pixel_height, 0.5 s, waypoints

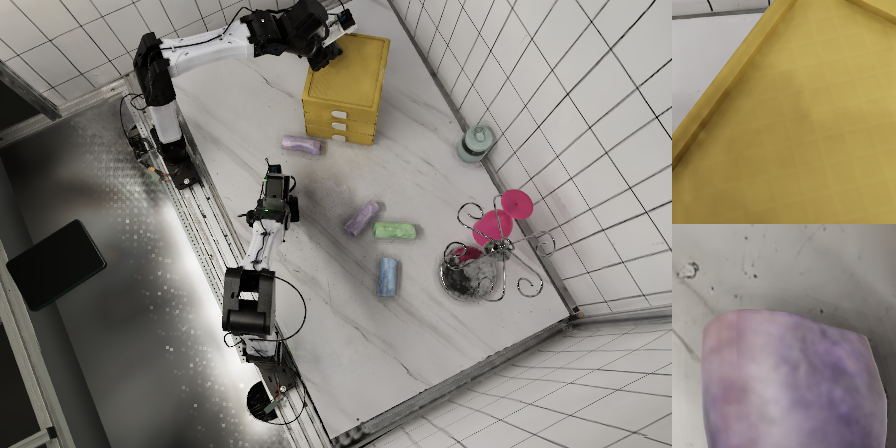R -148 1359 371, -3 92 40, 100 0 8, 32. L 4 1155 708, 64 73 26, 38 0 -93, 0. Camera 1391, 0 97 23, 100 0 0

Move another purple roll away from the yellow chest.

R282206023501501500483 L336054228498500504500
